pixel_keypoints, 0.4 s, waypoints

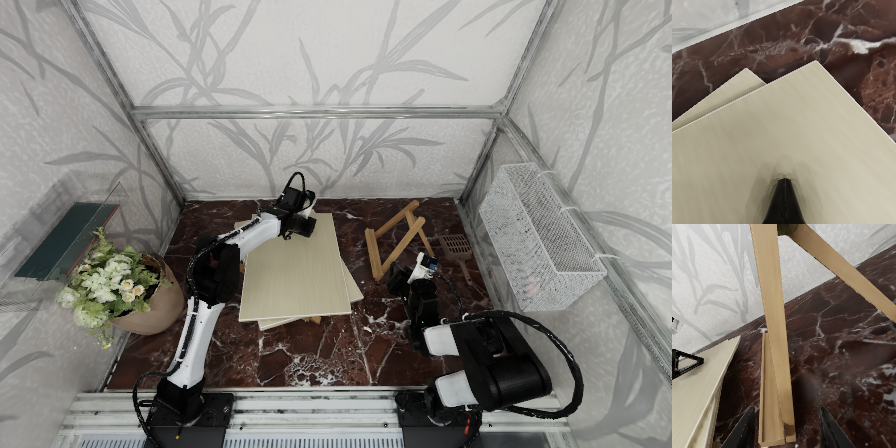R 190 131 884, -12 -56 82, 87 34 36, 43. L -101 6 1059, 26 9 96, 91 32 -28, 0. Camera 880, 0 -64 -77

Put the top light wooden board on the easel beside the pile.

R579607505554556496573563502 L459498501475507500467502502
